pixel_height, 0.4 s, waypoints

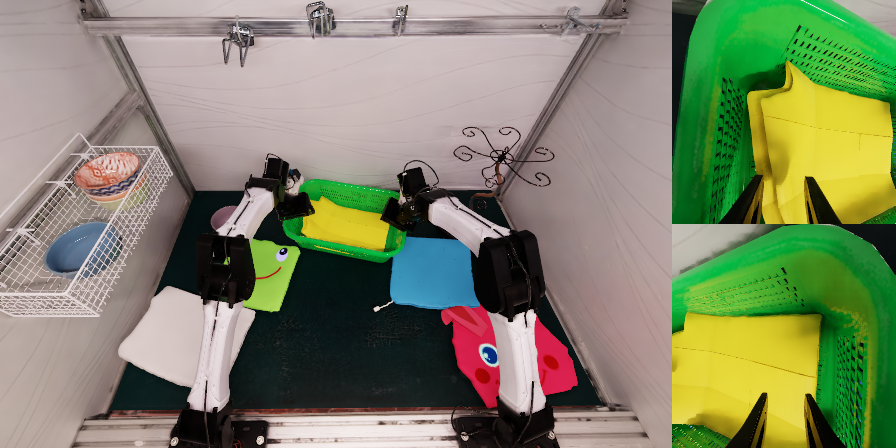R 162 703 608, -30 82 48, 87 45 -23, 32. L -92 706 644, 45 79 41, 89 -42 -18, 31. Camera 793, 0 77 64, 100 0 0

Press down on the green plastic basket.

R388219093501499501500 L306212087499499500501
